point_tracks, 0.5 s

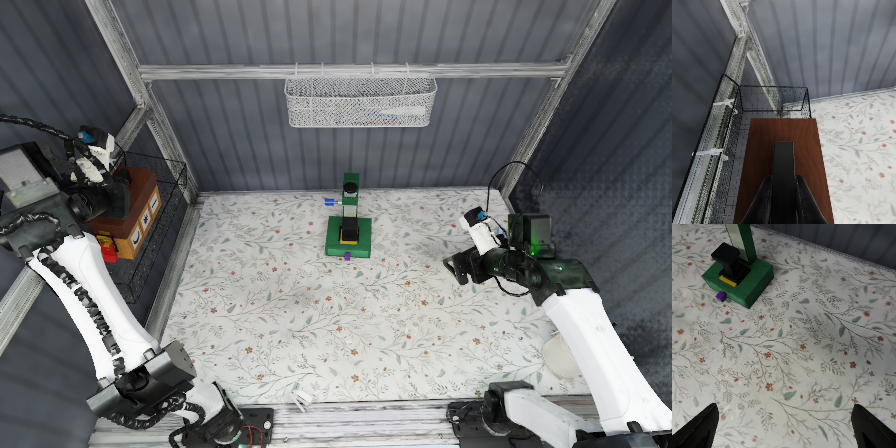R 297 73 759, -31 -4 95, 90 -34 28, 92. L -422 -76 631, -11 -36 93, 98 14 17, 14. Camera 880, -1 -63 -77
0: (505.2, 263.5, 0.645)
1: (444.4, 264.6, 0.743)
2: (482.4, 246.6, 0.774)
10: (80.1, 203.5, 0.520)
11: (127.9, 186.1, 0.634)
12: (108.8, 183.3, 0.628)

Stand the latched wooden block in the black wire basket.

0: (505.2, 263.3, 0.645)
1: (444.3, 264.5, 0.743)
2: (482.3, 246.5, 0.774)
10: (87.7, 221.9, 0.546)
11: (125.9, 200.2, 0.657)
12: (114.9, 198.5, 0.653)
